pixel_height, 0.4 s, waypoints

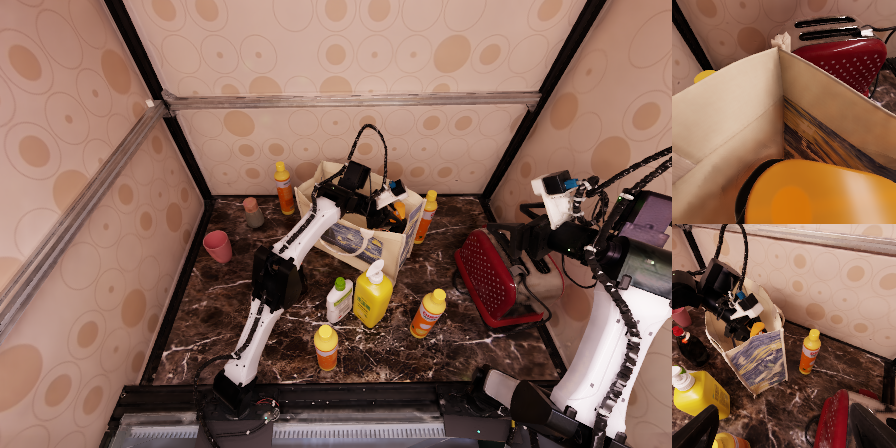R 352 447 387, -46 41 79, 86 0 50, 95. L 178 645 561, 87 49 4, 3 3 -100, 34. Camera 881, 0 77 64, 100 0 0

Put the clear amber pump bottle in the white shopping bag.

R511218434500501500500 L398224226490504501466
